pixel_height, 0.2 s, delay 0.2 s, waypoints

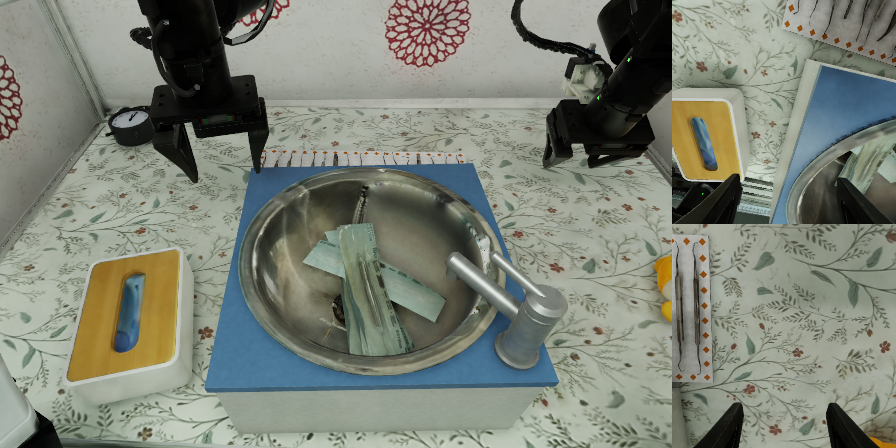R 334 366 479, 2 94 33, 100 -1 -3, 59. L -132 289 375, 1 100 0, 98 -1 21, 65. Camera 486, -1 72 70, 100 2 0

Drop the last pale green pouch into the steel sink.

R572159121500500500501 L206158207503504500501
